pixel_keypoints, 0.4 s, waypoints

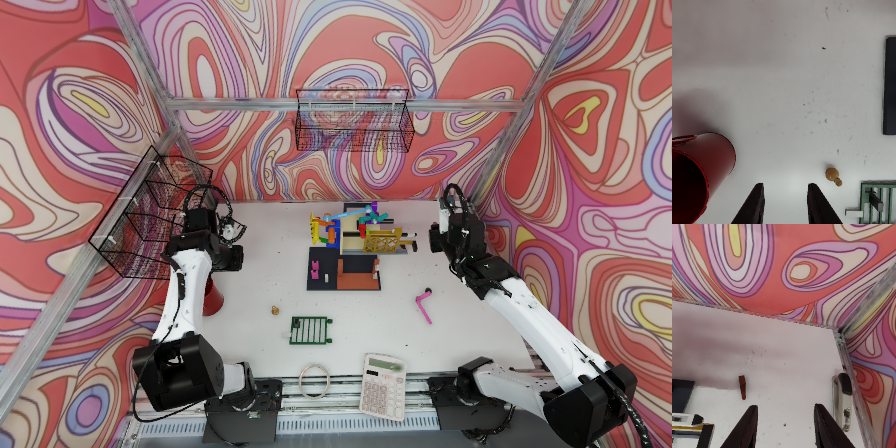R 301 1 775, 9 -44 89, 97 -17 -18, 35. L -297 112 801, 3 27 96, 100 -4 -2, 27. Camera 890, 1 -64 -77

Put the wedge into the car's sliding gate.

R620498537598491544619478540 L381547500408557500390557500
